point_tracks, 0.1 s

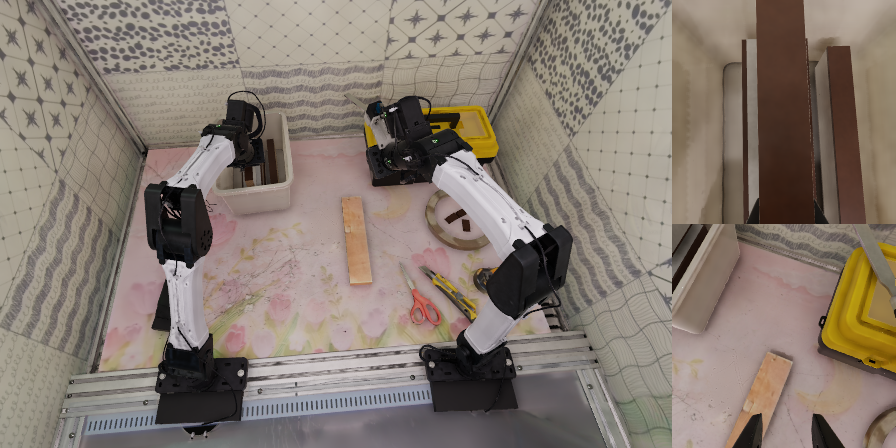R 94 -152 851, -30 -12 95, 89 -39 23, 31. L -246 -186 1041, -8 -1 100, 99 -13 8, 22. Camera 920, 0 -52 -85
0: (400.8, 155.6, 0.738)
1: (367.0, 162.3, 0.845)
2: (386.1, 154.8, 0.857)
10: (241.5, 150.2, 0.921)
11: (256.6, 157.5, 1.043)
12: (241.6, 159.3, 1.039)

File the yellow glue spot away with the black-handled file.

0: (400.8, 155.6, 0.738)
1: (366.9, 162.3, 0.845)
2: (386.2, 154.7, 0.857)
10: (242.2, 152.3, 0.928)
11: (253.2, 160.0, 1.049)
12: (246.1, 160.8, 1.047)
